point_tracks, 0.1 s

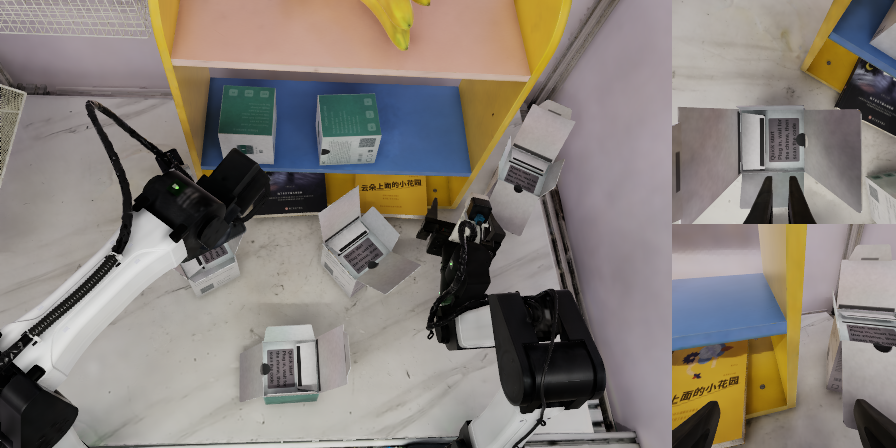R 229 -24 971, 18 -78 59, 97 23 0, 94. L -206 4 813, -28 0 96, 86 -44 26, 7. Camera 950, 8 -42 -90
0: (458.2, 265.4, 0.900)
1: (430.8, 203.9, 0.971)
2: (491.4, 218.0, 0.971)
10: (205.3, 227.1, 0.698)
11: (209.6, 222.9, 0.817)
12: (193.4, 230.6, 0.810)

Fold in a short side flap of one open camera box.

10: (207.4, 223.6, 0.705)
11: (207.4, 223.5, 0.822)
12: (195.5, 229.2, 0.816)
